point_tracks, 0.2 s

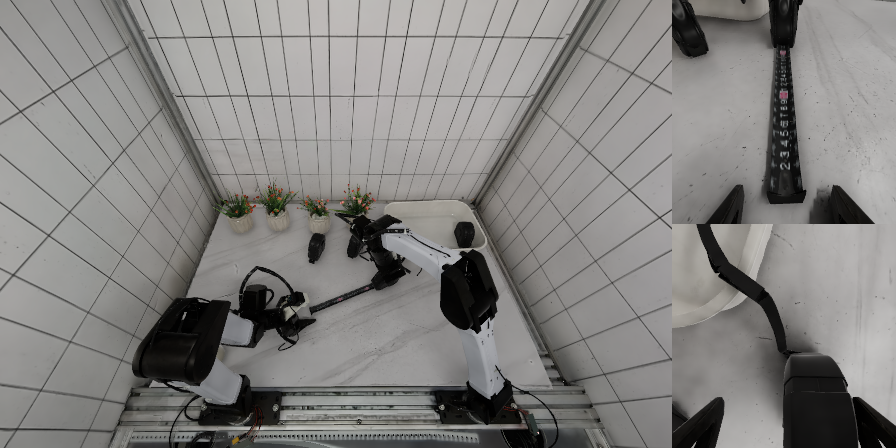R 174 145 834, 32 48 81, 38 72 -58, 93. L -87 280 790, 83 4 56, 38 71 -60, 58. Camera 796, 0 -65 -76
0: (381.8, 253.3, 0.736)
1: (379.8, 253.9, 0.867)
2: (396.7, 281.5, 0.801)
10: (271.9, 318.7, 0.723)
11: (312.4, 323.6, 0.767)
12: (304.9, 301.1, 0.813)

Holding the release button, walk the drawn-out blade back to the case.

0: (385.8, 252.9, 0.711)
1: (378.4, 255.6, 0.841)
2: (402.1, 280.3, 0.779)
10: (272.0, 318.1, 0.724)
11: (312.6, 322.9, 0.768)
12: (304.9, 300.6, 0.815)
